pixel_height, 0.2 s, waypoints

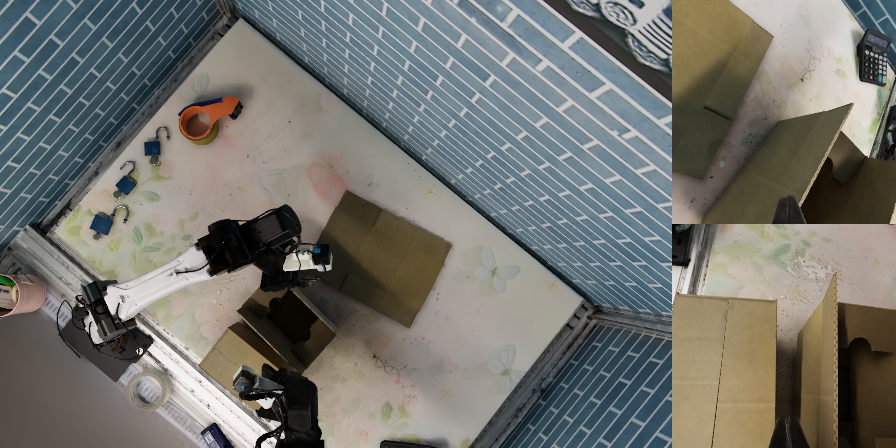R -139 1152 -210, -47 73 50, 59 -15 79, 0. L -68 1140 -32, 54 71 -45, -6 -50 -86, 0. Camera 1355, 0 100 8, 100 0 0

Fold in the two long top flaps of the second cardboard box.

R268369208503503499500 L303281211501499501500
